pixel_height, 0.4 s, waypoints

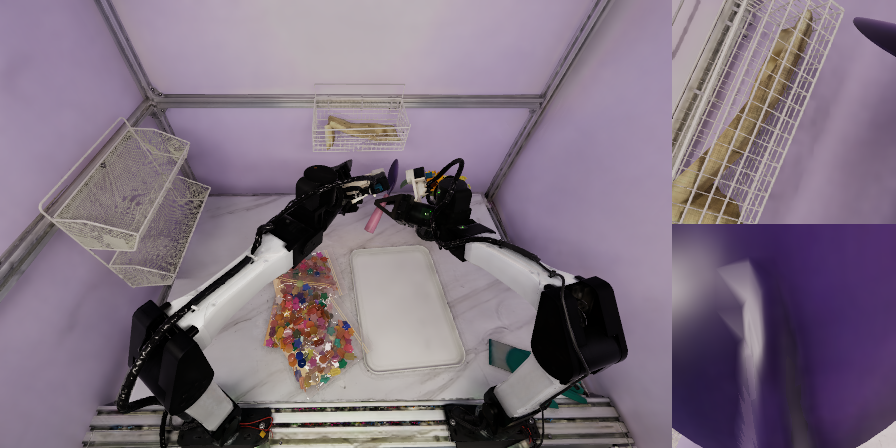R 122 539 511, -82 22 53, 47 79 39, 21. L 39 429 503, 42 16 89, 40 85 -34, 50. Camera 795, 0 77 64, 100 -1 0

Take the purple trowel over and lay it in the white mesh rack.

R381204257500500500479 L356212305464492450501
